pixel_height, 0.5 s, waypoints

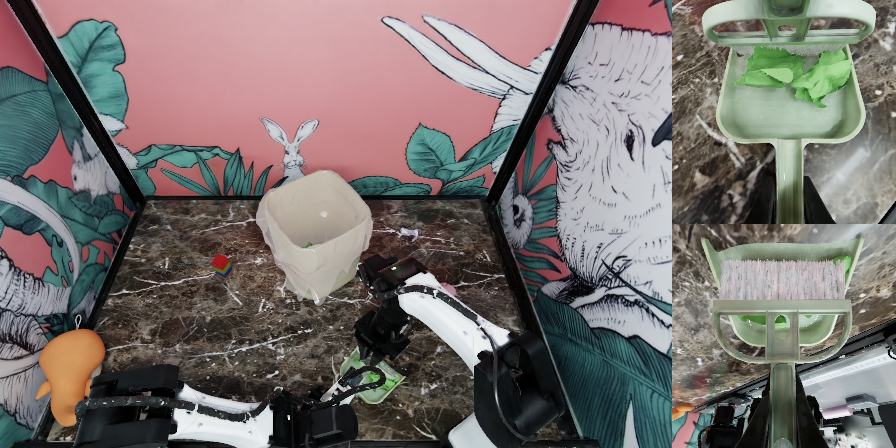R 72 790 275, -28 91 -31, 73 -1 -68, 17. L 18 881 214, 44 75 49, 74 1 -68, 18. Camera 912, 0 78 63, 100 0 0

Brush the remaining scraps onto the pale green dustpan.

R379347136520501481486 L343404031502500499487
